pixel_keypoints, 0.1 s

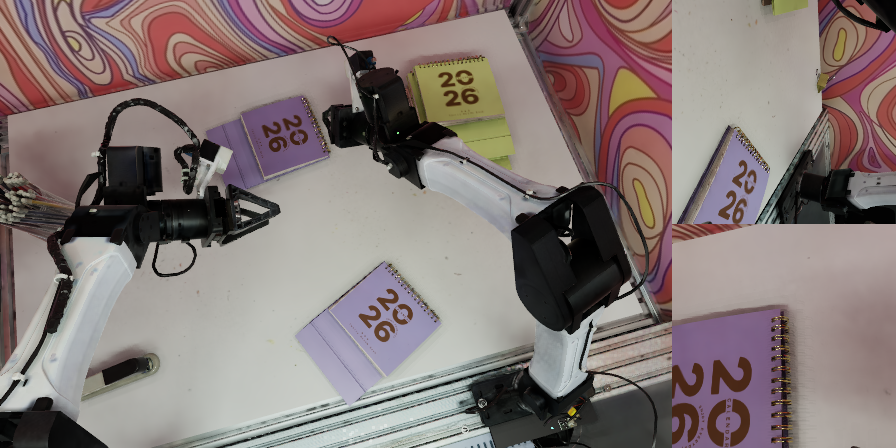R 7 -198 787, -49 -39 78, 87 -21 44, 48. L -107 -13 645, 90 -6 44, 41 -26 -87, 60. Camera 790, 0 -29 -96

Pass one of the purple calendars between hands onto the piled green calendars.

R538362516481347506513341515 L345494500437475497423498503
